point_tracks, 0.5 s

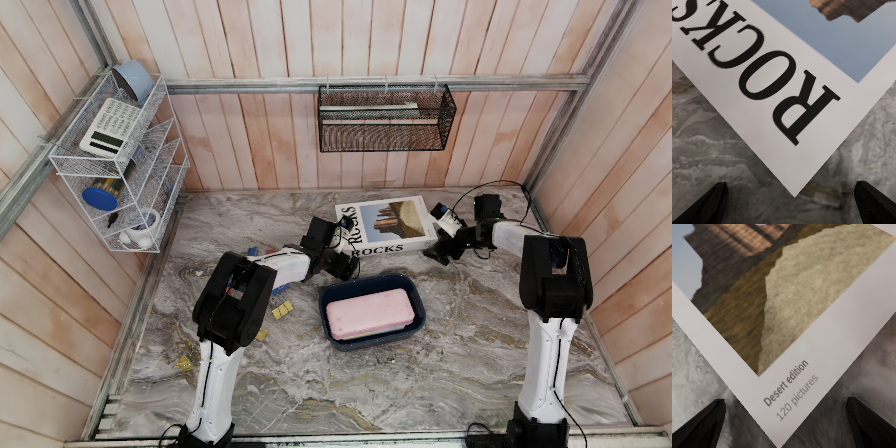R 284 52 1081, -57 14 81, 60 -61 52, 88. L 14 92 1047, 41 6 91, 80 46 -39, 88. Camera 886, -1 -64 -77
0: (470.8, 237.7, 0.984)
1: (426.0, 254.5, 1.052)
2: (443.3, 230.6, 1.109)
10: (321.9, 258.1, 0.938)
11: (357.0, 266.8, 1.026)
12: (325.7, 247.8, 1.068)

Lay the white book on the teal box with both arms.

0: (470.8, 237.8, 0.983)
1: (425.9, 254.7, 1.052)
2: (443.4, 230.7, 1.109)
10: (324.3, 256.7, 0.938)
11: (359.9, 263.6, 1.026)
12: (328.3, 244.5, 1.068)
